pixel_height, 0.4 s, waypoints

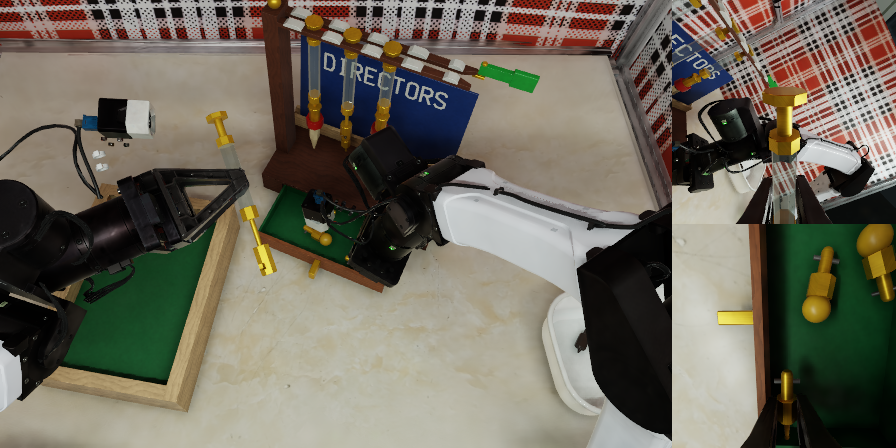R 60 716 323, -26 96 9, 41 3 91, 12. L -85 452 284, 90 -9 42, 10 -91 -41, 14. Camera 755, 2 88 47, 100 -3 0

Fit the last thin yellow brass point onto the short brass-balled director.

R353254109515515512495 L234183301500499500486
